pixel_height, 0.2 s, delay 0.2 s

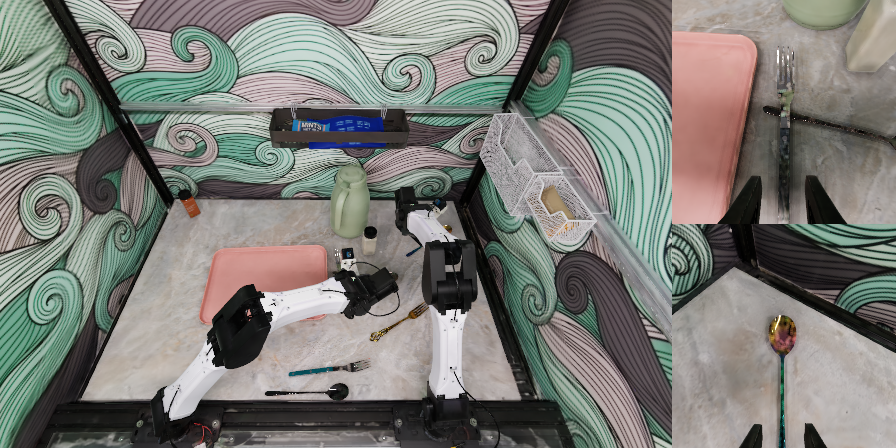R 308 806 642, 57 74 36, 56 -3 -83, 32. L 38 807 456, -12 72 69, 99 2 15, 33. Camera 877, 1 76 65, 100 -1 0

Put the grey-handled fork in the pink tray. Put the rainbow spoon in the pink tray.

R428236045500500501501 L345282045500501501501
